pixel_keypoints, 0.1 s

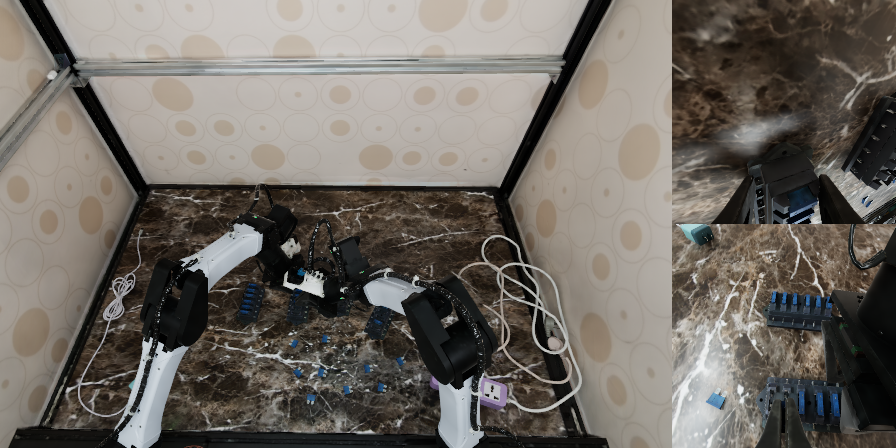R -85 184 940, -79 35 51, 4 -80 60, 4. L -99 164 1016, 39 65 65, 92 -21 -34, 44. Camera 929, -1 -62 -79

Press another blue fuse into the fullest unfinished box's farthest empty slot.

R499591510460617511461607507 L440555502471593503452599500
